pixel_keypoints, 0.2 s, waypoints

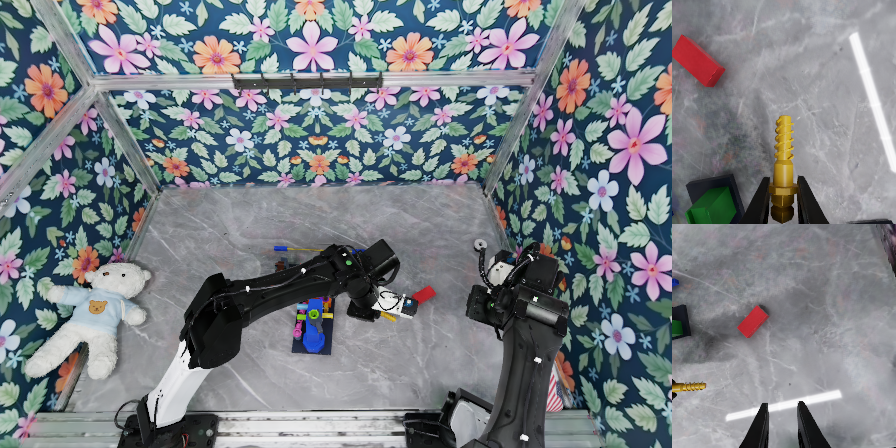R 303 176 754, -5 16 99, 95 32 -1, 20. L 99 209 848, 37 55 75, -34 83 -44, 20. Camera 883, -1 -62 -78

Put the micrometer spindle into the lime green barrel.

R669628500632618500648625500 L517593441524627466530612456
